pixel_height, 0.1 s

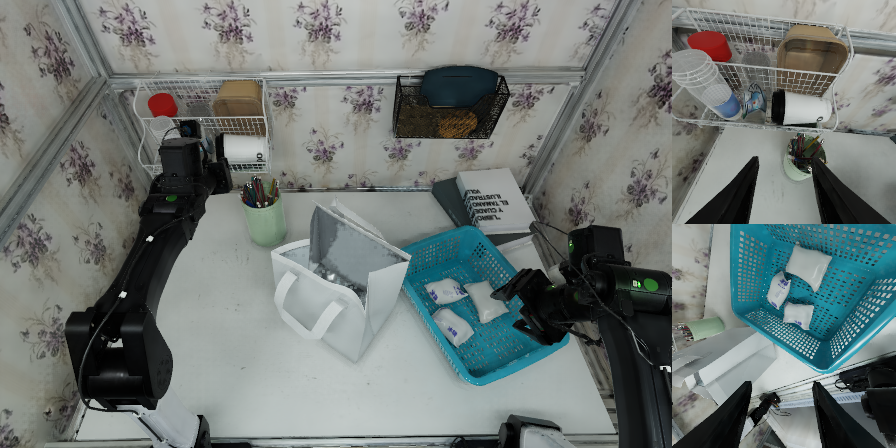R 306 631 342, -31 87 38, 60 49 -63, 60. L -270 569 654, -2 41 91, 99 -9 6, 51. Camera 886, 0 76 65, 100 0 0

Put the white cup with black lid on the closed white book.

R500302277508487506500 L216155322502500499499
